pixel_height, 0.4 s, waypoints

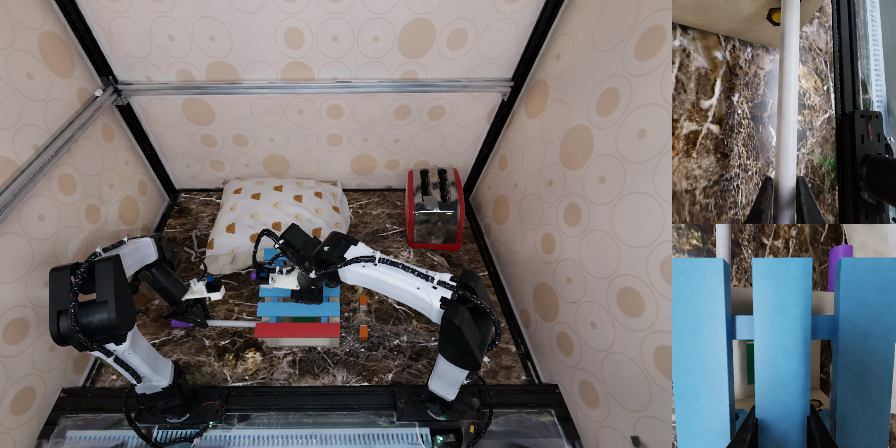R -86 688 369, -33 92 20, 0 -22 98, 32. L -337 779 328, 52 78 -35, -1 -40 -91, 15. Camera 866, 0 76 64, 100 0 0

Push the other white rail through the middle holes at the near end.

R301290178499499501490 L204323089496498494497
